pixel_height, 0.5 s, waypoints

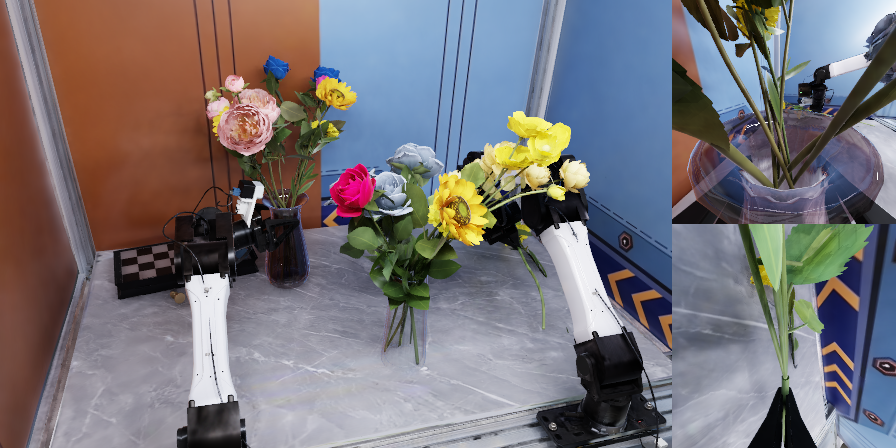R 428 653 1109, 60 79 9, 80 -60 -6, 4. L -106 561 1064, 88 -14 45, 45 -1 -89, 69. Camera 721, 0 48 88, 100 0 0

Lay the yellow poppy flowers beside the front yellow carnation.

R515259033493497497496 L287220154498500501486
